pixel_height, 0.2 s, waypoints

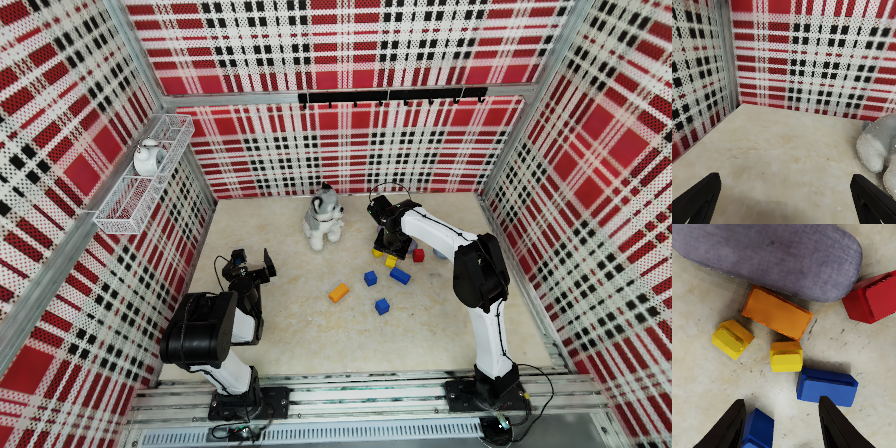R 168 795 547, 9 97 20, 90 1 -45, 50. L -277 733 497, -20 4 98, 98 -6 20, 95. Camera 881, -1 76 65, 100 2 0

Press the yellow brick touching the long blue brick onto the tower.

R392253085498500500499
